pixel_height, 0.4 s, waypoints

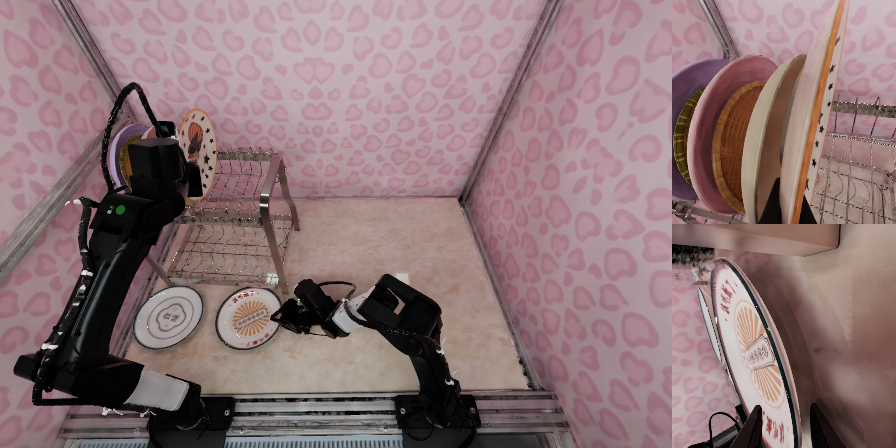R -178 865 356, -81 57 13, 56 82 -11, 32. L -355 434 522, -34 35 87, 94 21 28, 7. Camera 890, -1 77 64, 100 1 0

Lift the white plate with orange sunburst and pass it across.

R277320026501500500501 L177173451501500493493
